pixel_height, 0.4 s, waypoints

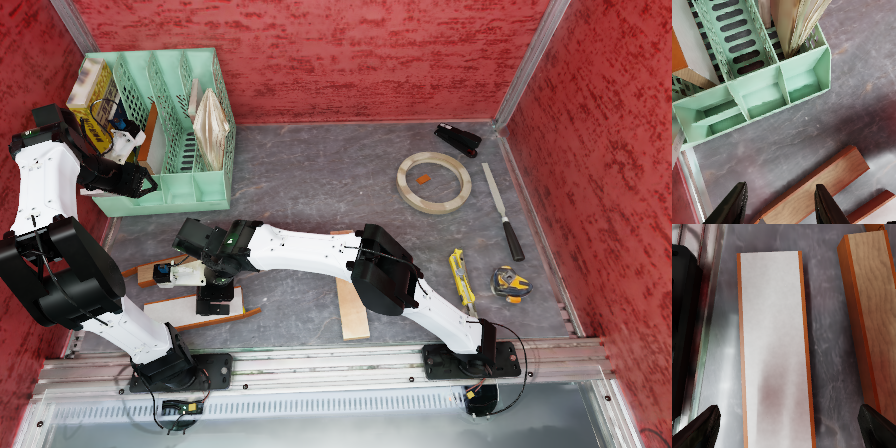R -272 758 306, -50 87 -4, -15 -4 99, 90. L -413 642 504, 22 87 44, 95 -9 -30, 44. Camera 848, 1 85 53, 100 -1 0

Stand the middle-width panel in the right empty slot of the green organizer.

R207297074497495496501 L154195201496514489500
